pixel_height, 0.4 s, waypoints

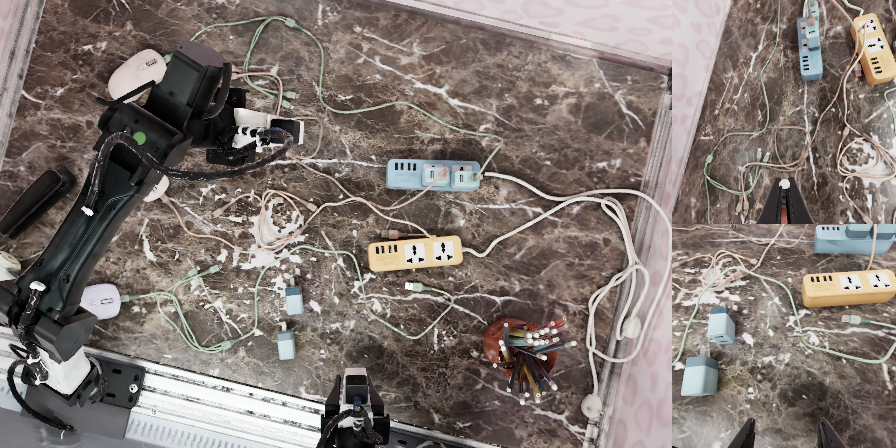R 38 1060 -207, 0 72 69, 100 -1 1, 44. L -84 940 173, 63 77 10, -7 19 -98, 6. Camera 1169, 1 100 4, 100 -1 0

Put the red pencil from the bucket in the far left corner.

R353383109500500500501 L193071157529506542494
